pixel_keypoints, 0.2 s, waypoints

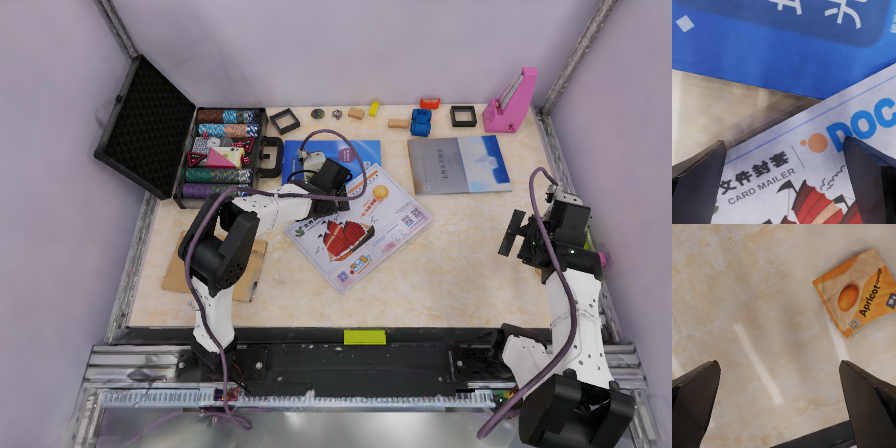R 430 63 902, 25 -14 96, 93 32 -20, 88. L -41 -45 1077, -7 -16 98, 97 -22 3, 88. Camera 953, -2 -48 -88

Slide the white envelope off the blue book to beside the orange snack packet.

R703560500 L485497492505488495462499493
